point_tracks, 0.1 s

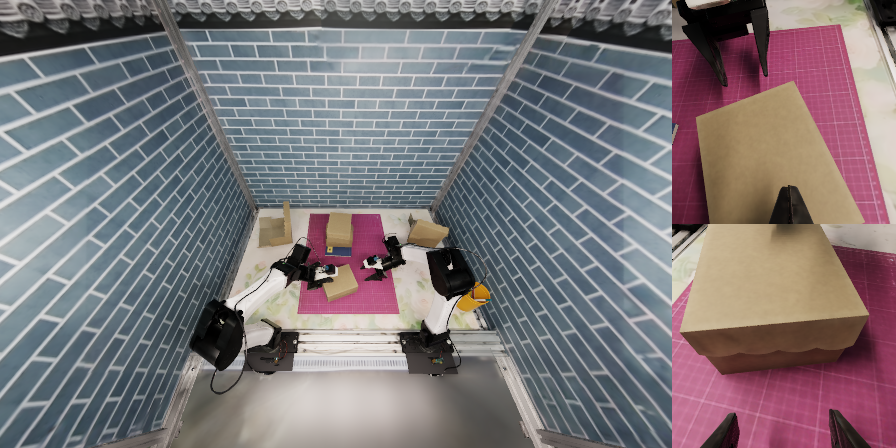R 138 235 890, -84 47 28, -23 -77 60, 55. L -25 237 791, 77 37 52, -1 82 -57, 2. Camera 884, 1 -64 -76
0: (388.2, 263.2, 0.857)
1: (367.7, 281.1, 0.868)
2: (362.6, 266.5, 0.913)
10: (305.5, 273.7, 0.729)
11: (329.9, 282.9, 0.785)
12: (330.0, 277.7, 0.797)

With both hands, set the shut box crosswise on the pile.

0: (382.7, 262.3, 0.884)
1: (363.2, 280.7, 0.881)
2: (357.2, 266.4, 0.925)
10: (294.4, 280.0, 0.731)
11: (321.3, 286.0, 0.784)
12: (321.4, 280.9, 0.794)
